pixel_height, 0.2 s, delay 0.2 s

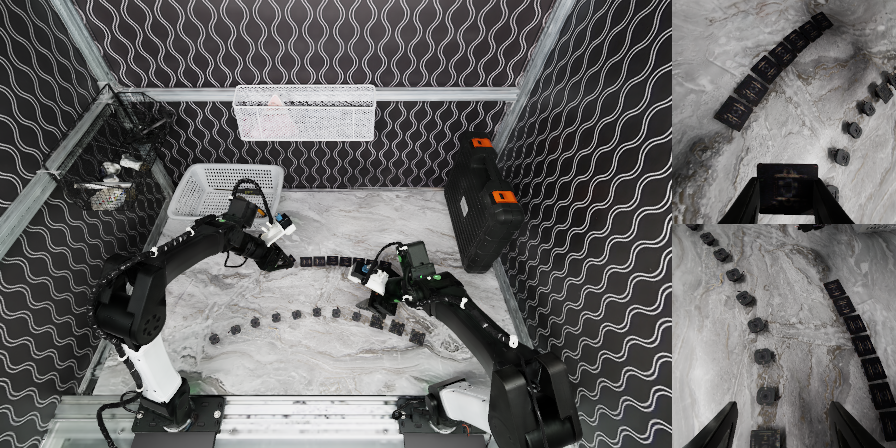R 71 747 377, -66 70 27, 30 -8 95, 66. L -140 763 484, 67 74 11, 52 -36 -78, 37. Camera 879, 0 78 63, 100 0 0

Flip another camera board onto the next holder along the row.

R350275185529480541501 L289256174494483454495
